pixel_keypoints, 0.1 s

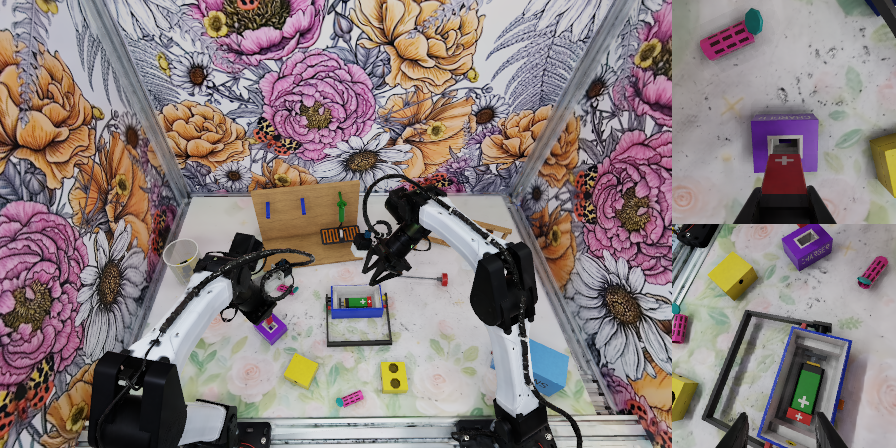R 84 126 853, -61 73 31, -34 -59 73, 39. L -172 205 832, 16 50 85, 74 52 -44, 26. Camera 880, 0 -65 -76

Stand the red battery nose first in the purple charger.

R567524500540592497528563503 L409603501434636503424622498
